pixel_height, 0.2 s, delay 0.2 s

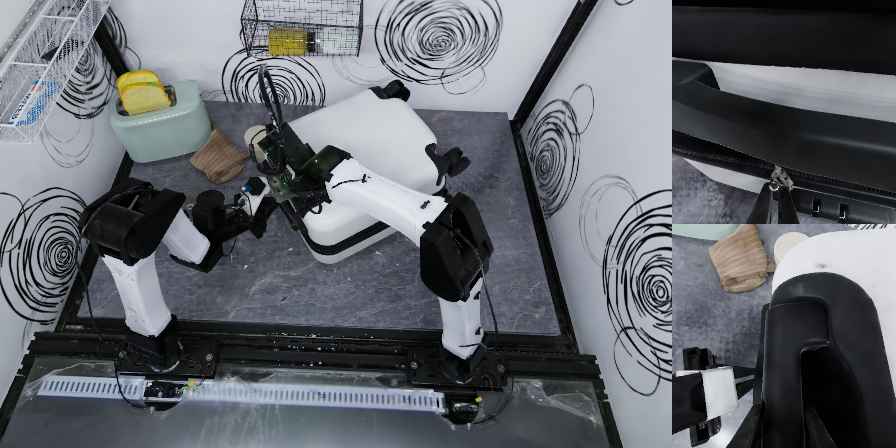R -98 700 529, -31 77 56, 88 0 48, 29. L -135 813 543, 72 25 65, 67 2 -74, 6. Camera 894, 1 86 51, 100 -2 0

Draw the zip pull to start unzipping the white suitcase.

R287179194507503503471 L282217092500511498494
